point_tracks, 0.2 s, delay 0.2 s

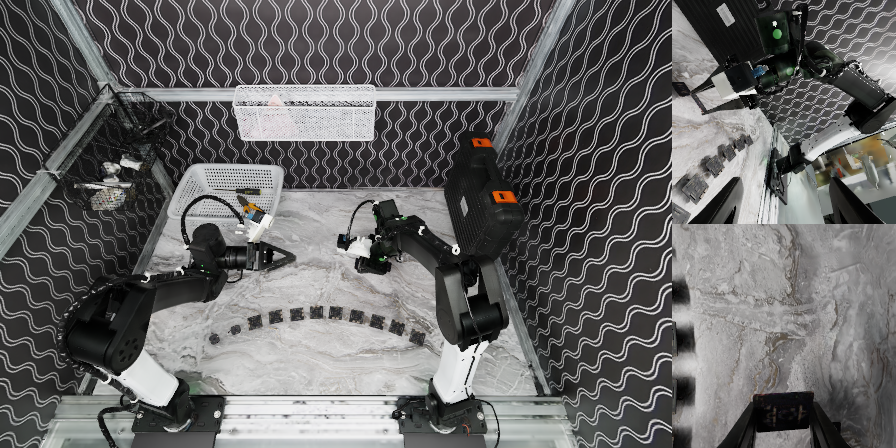R 75 116 923, -42 44 79, 20 -81 55, 37. L -114 81 774, 100 -1 0, 0 -18 -98, 61. Camera 879, 0 -63 -78
0: (384.7, 248.7, 0.827)
1: (360.7, 273.4, 0.907)
2: (363.7, 256.0, 0.938)
10: (238.9, 257.7, 0.774)
11: (286.2, 256.0, 0.734)
12: (291.0, 258.7, 0.814)

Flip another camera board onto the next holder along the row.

0: (387.4, 252.4, 0.782)
1: (347.9, 265.7, 0.850)
2: (351.1, 247.6, 0.871)
10: (238.9, 257.7, 0.774)
11: (286.1, 256.0, 0.734)
12: (291.1, 258.7, 0.815)
